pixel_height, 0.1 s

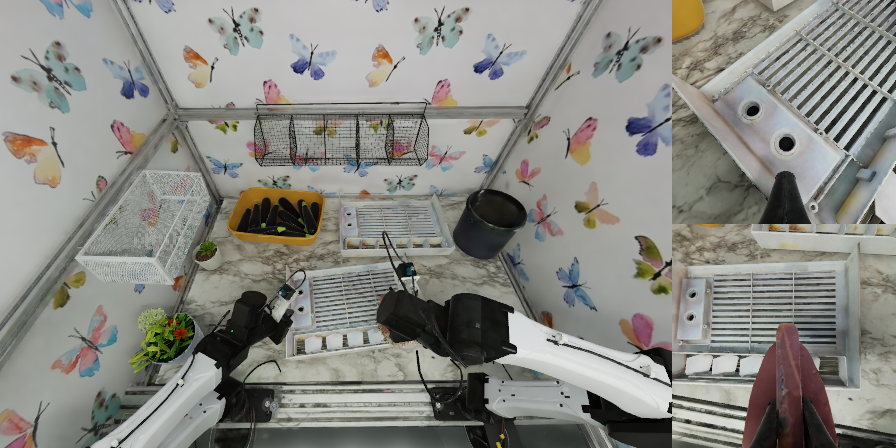R 144 578 208, -13 85 50, 99 6 15, 17. L -135 731 266, 46 69 56, 78 0 -63, 0. Camera 802, 0 77 63, 100 0 0

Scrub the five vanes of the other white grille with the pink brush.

R394323208502503496483 L289315065497499502500
